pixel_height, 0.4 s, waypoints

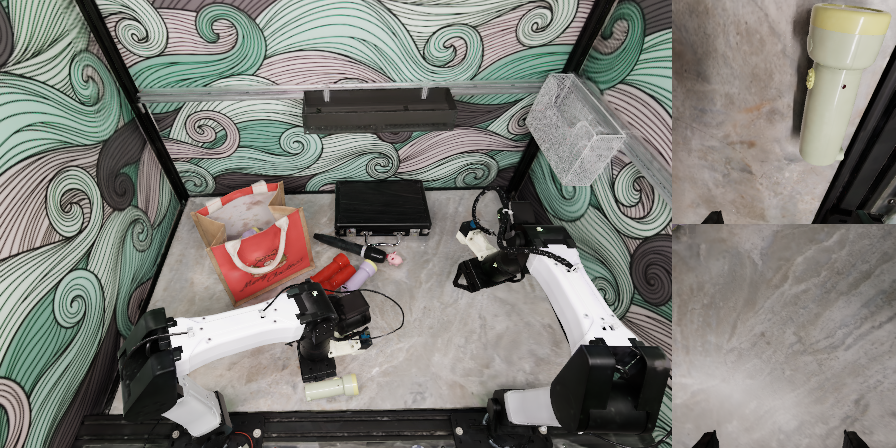R 287 711 441, -29 92 27, 91 18 37, 58. L -66 765 273, -8 100 1, 23 3 -97, 59. Camera 879, -2 75 66, 100 3 0

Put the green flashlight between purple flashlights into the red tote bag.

R468279168500500500501 L325377098498516493501
